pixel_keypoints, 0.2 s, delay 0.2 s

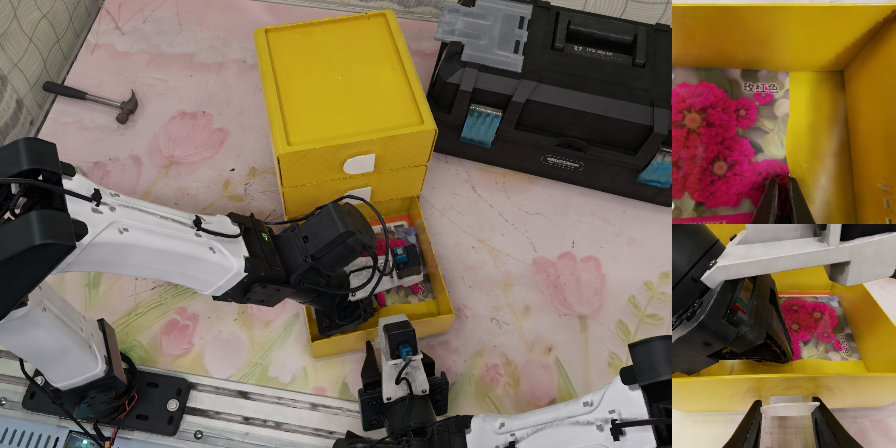R 63 157 713, -18 -58 80, 98 -17 9, 38. L 45 108 762, 56 31 77, 19 86 -48, 9. Camera 744, 1 -48 -88

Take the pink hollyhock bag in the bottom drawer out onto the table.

R578807501533689502569678500 L480589502533627507529607501
